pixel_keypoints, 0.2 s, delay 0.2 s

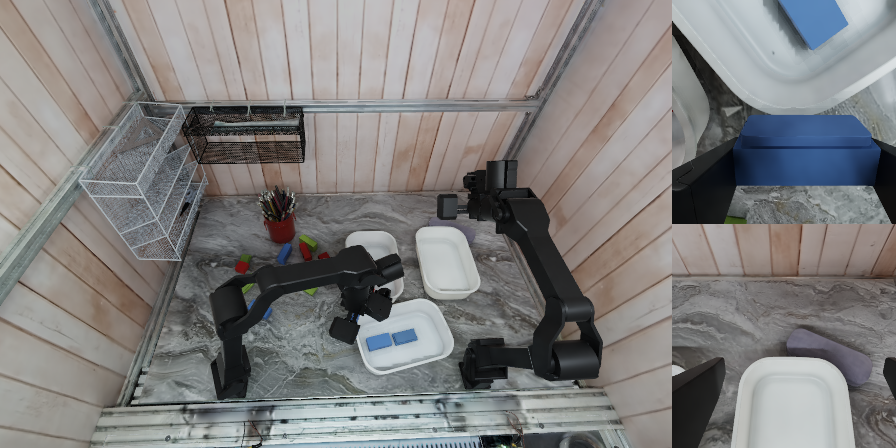R 339 -53 823, -2 -14 99, 100 -3 2, 86. L 44 236 806, 0 64 77, -38 71 -59, 59. Camera 875, 0 -64 -77

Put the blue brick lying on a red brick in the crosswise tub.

R650476500607471500647470500 L556639449543673478556663434
